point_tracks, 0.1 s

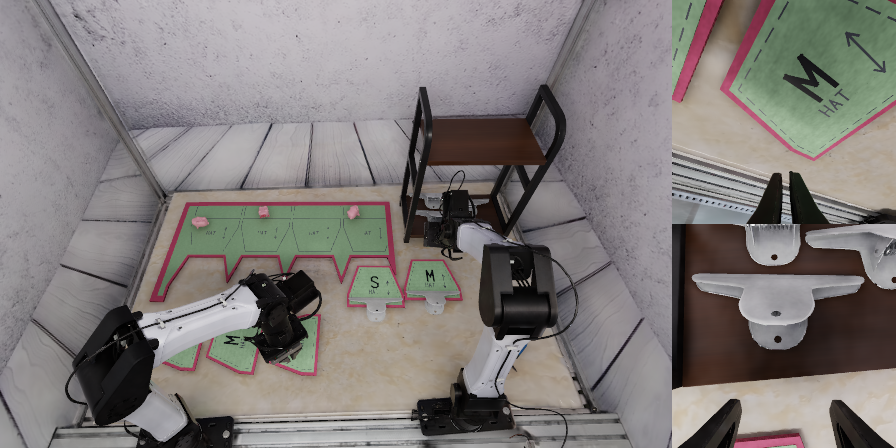R 300 37 1014, 9 9 99, 99 7 -10, 63. L -107 302 815, 13 73 67, 83 -45 33, 4. Camera 892, -3 -62 -79
0: (451.3, 234.6, 0.895)
1: (426.6, 235.9, 1.018)
2: (456.6, 238.0, 1.010)
10: (276.5, 327.9, 0.735)
11: (293.9, 353.0, 0.819)
12: (284.6, 359.1, 0.811)

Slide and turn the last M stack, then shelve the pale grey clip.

0: (458.9, 249.5, 0.845)
1: (431.4, 247.9, 0.968)
2: (463.1, 249.9, 0.961)
10: (276.4, 327.9, 0.735)
11: (293.7, 353.1, 0.819)
12: (284.7, 358.9, 0.811)
